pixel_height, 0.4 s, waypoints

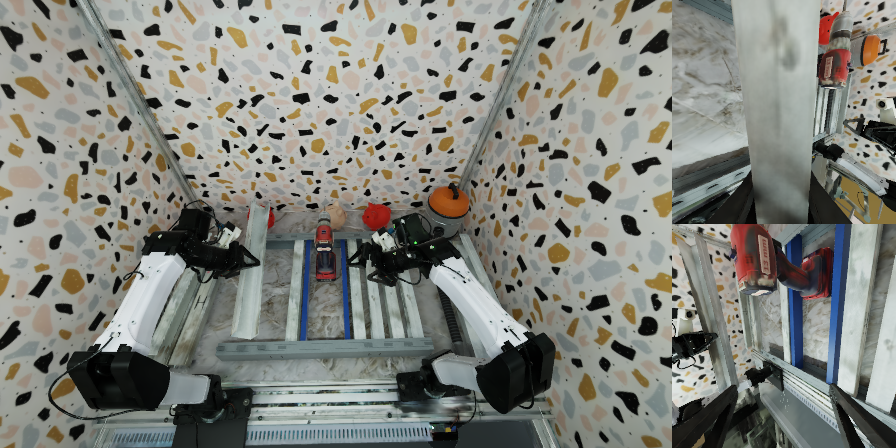R 66 641 403, -73 65 18, 66 75 -4, 94. L -240 631 412, 60 75 29, 76 -64 7, 33. Camera 891, -1 74 67, 100 1 0

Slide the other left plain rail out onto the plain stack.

R354246316512502548499 L282251315508501449467
